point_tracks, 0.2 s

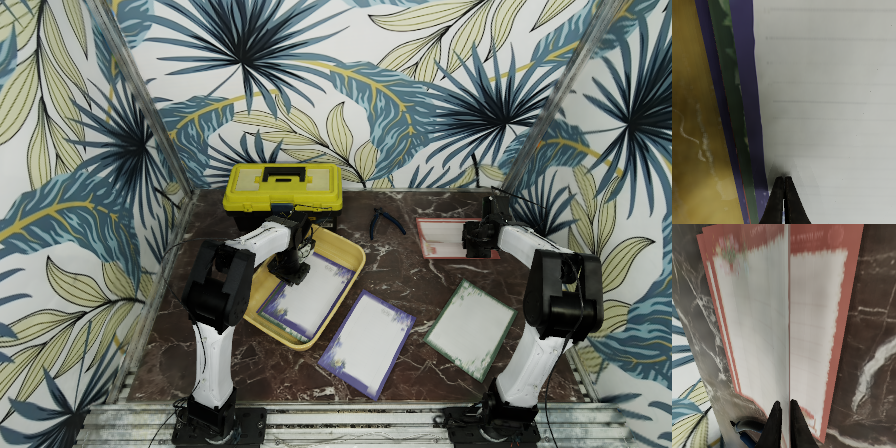R 390 55 1001, -3 14 99, -2 99 -14, 8. L -130 170 962, -3 64 77, 87 40 -30, 0. Camera 883, 1 -62 -78
0: (484.2, 238.4, 0.882)
1: (465.3, 237.5, 1.003)
2: (465.6, 246.9, 0.999)
10: (287.7, 259.4, 0.870)
11: (294.1, 284.1, 0.959)
12: (288.4, 281.0, 0.965)

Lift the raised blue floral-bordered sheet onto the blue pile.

0: (483.7, 243.6, 0.884)
1: (464.8, 238.6, 1.009)
2: (466.5, 260.8, 0.995)
10: (291.3, 262.2, 0.870)
11: (299.8, 287.7, 0.956)
12: (294.1, 284.7, 0.963)
